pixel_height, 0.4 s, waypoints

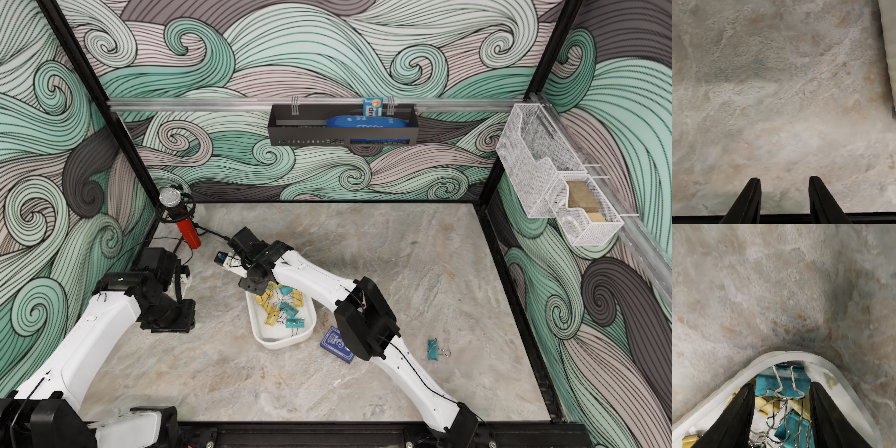R -230 815 519, -37 85 36, 32 -25 91, 37. L -360 763 359, 1 98 19, 100 -1 -1, 36. Camera 893, 0 75 66, 100 0 0

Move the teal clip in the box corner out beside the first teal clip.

R255277066501501498501 L184324130500500500501
